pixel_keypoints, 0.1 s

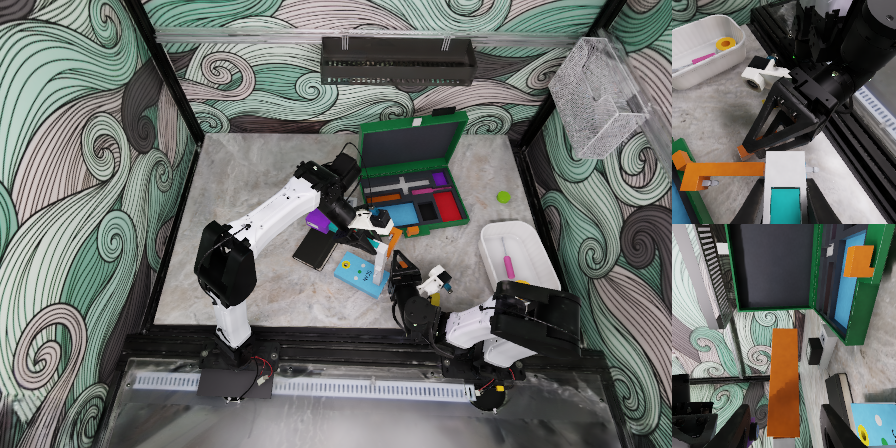R 152 90 897, -17 -81 55, 1 56 83, 48. L 91 52 831, 69 65 32, -50 75 -44, 24. Camera 956, -1 -51 -86

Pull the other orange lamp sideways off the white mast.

R573612508561536504557557510 L504482500535541504542525497
